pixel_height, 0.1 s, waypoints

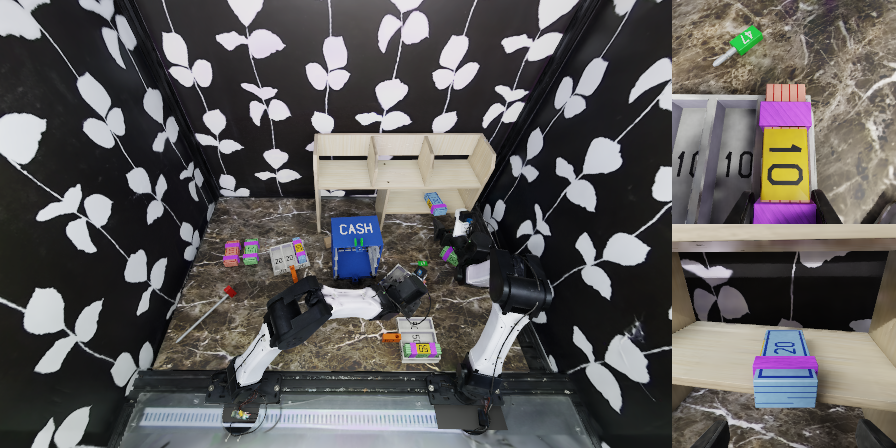R 399 743 637, -17 4 98, 98 1 17, 79. L 245 835 394, 50 71 50, 70 0 -71, 35. Camera 883, 1 77 64, 100 -1 0

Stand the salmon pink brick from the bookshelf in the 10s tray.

R442216135500500500501 L409295047501500500515
